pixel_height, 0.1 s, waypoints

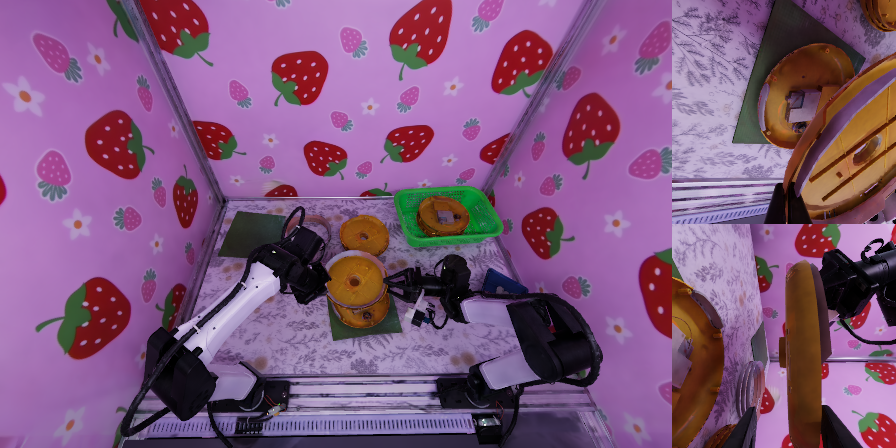R 149 715 369, -99 8 8, -8 -100 5, 41. L -33 700 343, 41 90 14, 77 -43 47, 2. Camera 874, 0 77 64, 100 0 0

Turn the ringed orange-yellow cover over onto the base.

R384281166502502501501 L324291174500499501498
